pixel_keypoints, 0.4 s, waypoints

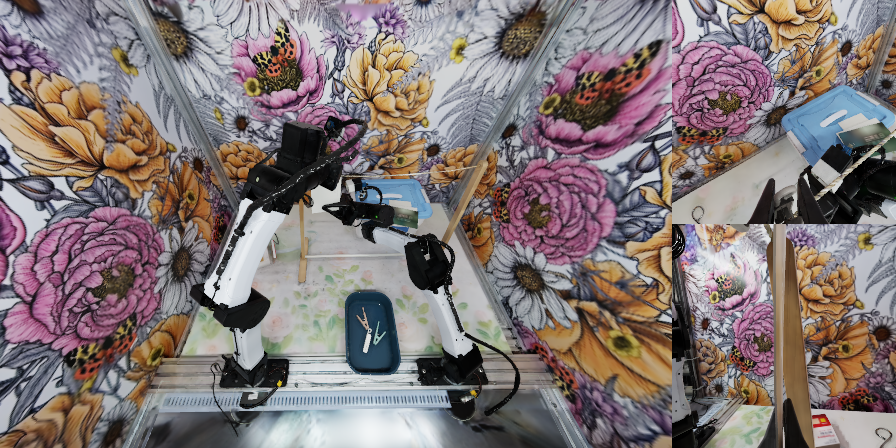R -32 -55 673, -92 -6 -39, -25 -67 70, 2. L -8 -161 558, 37 -40 84, 87 46 -17, 18. Camera 795, 0 -65 -76

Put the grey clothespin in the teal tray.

R522480501491477505490473495 L471414442500397438489390436
